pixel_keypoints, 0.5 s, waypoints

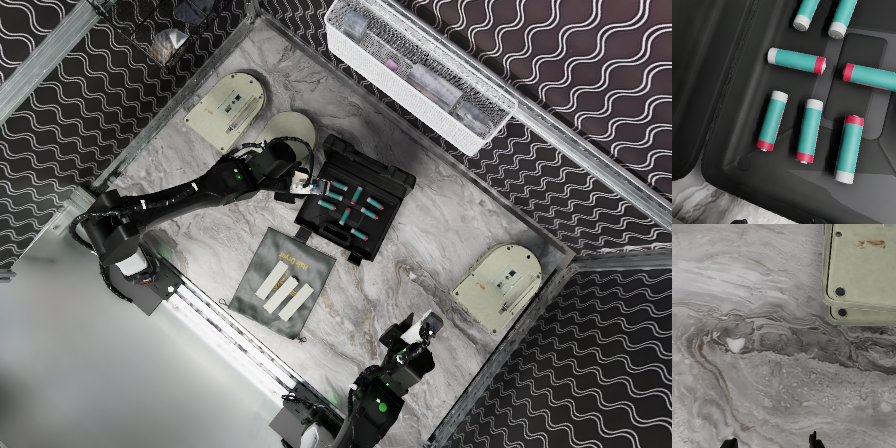R 185 229 922, 45 -45 77, 77 63 -8, 30. L -65 -102 1015, 64 2 77, -16 98 11, 27. Camera 1096, 0 -13 -99

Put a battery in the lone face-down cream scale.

R564702501572638500587655501 L456442530482463533488443533
